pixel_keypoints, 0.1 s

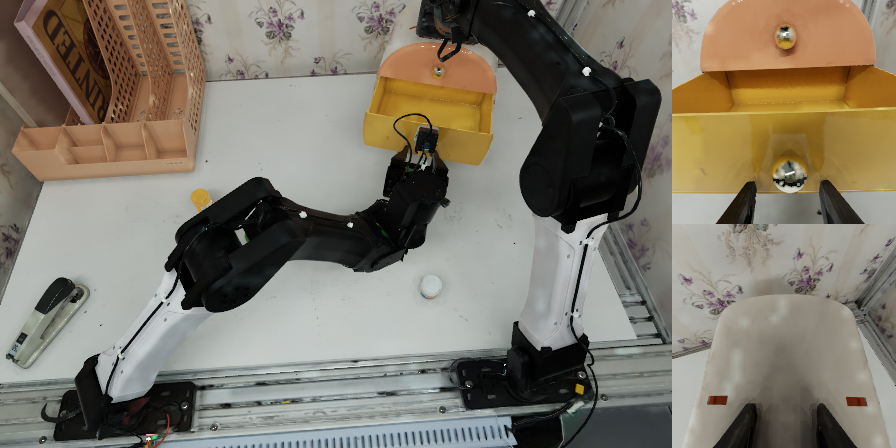R 195 -346 746, 18 -31 93, 97 20 -13, 40. L 151 -125 773, 23 -76 60, 97 20 -11, 43. Camera 718, -1 -53 -85

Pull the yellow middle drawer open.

R619169473599190479631196478 L569503454600435463562421464
